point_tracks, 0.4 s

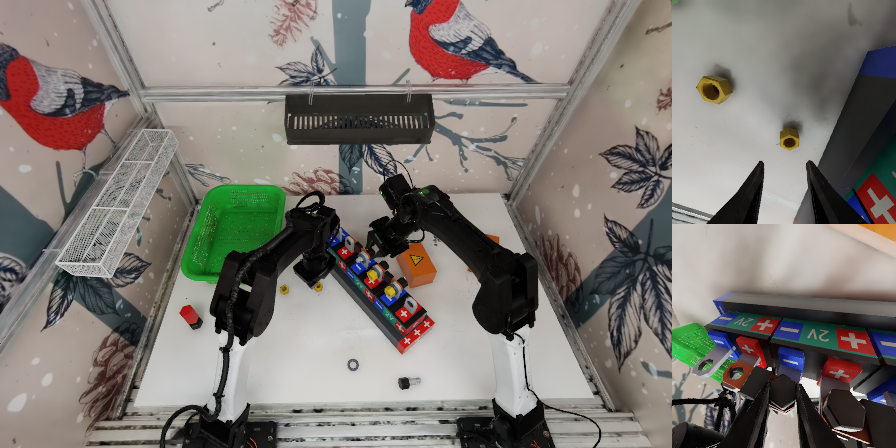R 98 73 899, -43 51 74, 53 81 -25, 24. L -55 159 949, 1 64 77, 70 -55 45, 40. Camera 887, 0 -64 -77
0: (398.3, 228.7, 0.810)
1: (368.2, 244.6, 0.905)
2: (377.3, 258.1, 0.894)
10: (314.0, 256.1, 0.857)
11: (324.0, 273.8, 0.963)
12: (308.6, 287.0, 0.936)

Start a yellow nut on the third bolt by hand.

0: (398.0, 229.1, 0.812)
1: (370.0, 248.8, 0.902)
2: (374.2, 255.0, 0.897)
10: (315.2, 257.7, 0.871)
11: (325.1, 274.5, 0.978)
12: (310.0, 287.9, 0.950)
